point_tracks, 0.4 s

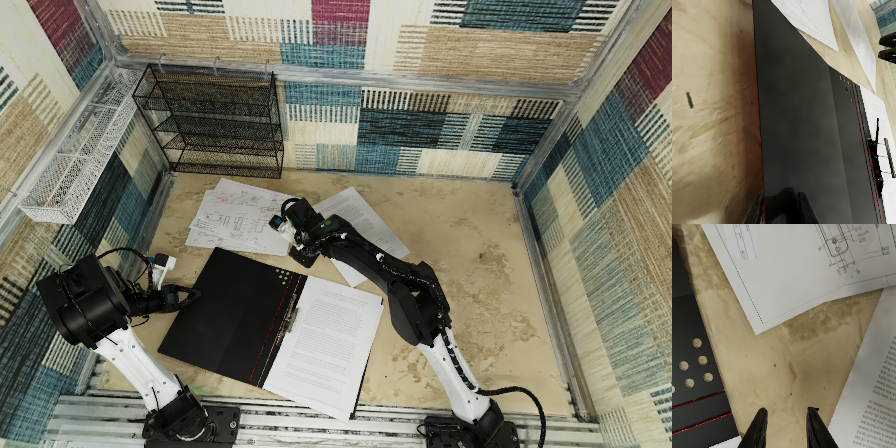R -89 70 1043, -29 20 94, 53 -78 33, 24. L -370 183 1008, 75 -6 66, 64 -18 -75, 18. Camera 967, 3 -57 -82
0: (313.5, 243.2, 0.931)
1: (298.5, 256.4, 1.036)
2: (307.6, 243.4, 1.050)
10: (144.7, 302.9, 0.929)
11: (196.9, 293.9, 0.994)
12: (191.6, 294.5, 1.022)

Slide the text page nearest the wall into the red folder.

0: (330.7, 234.3, 0.909)
1: (316.4, 253.5, 1.012)
2: (328.8, 243.3, 1.028)
10: (144.7, 303.0, 0.929)
11: (196.7, 293.9, 0.995)
12: (192.0, 294.5, 1.021)
